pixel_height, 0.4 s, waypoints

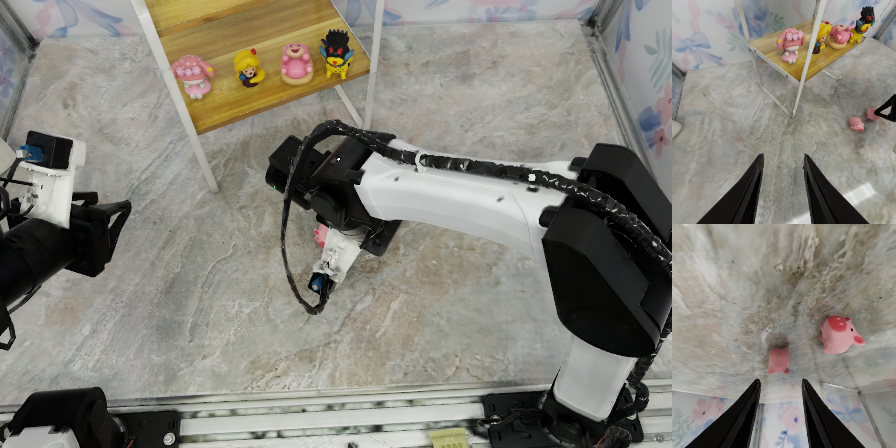R 45 637 318, 19 92 34, -84 -2 54, 42. L -278 506 278, 24 56 79, 96 1 -29, 45. Camera 701, 0 89 45, 100 0 0

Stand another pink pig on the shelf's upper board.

R370229025500505500501 L106205195500500500501
